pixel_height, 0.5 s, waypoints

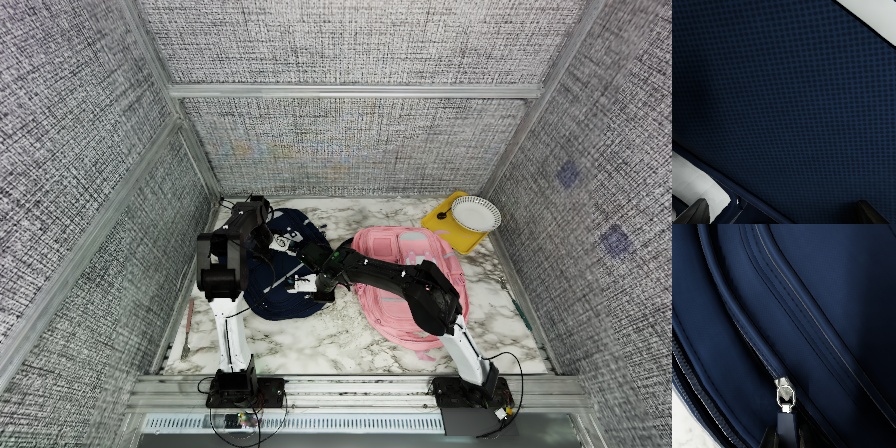R -63 841 396, -32 95 5, -5 -7 100, 11. L -217 842 551, 19 98 3, -23 7 -97, 76. Camera 886, 0 77 64, 100 0 0

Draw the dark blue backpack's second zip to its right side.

R338274058499514501489 L278262018492503495501
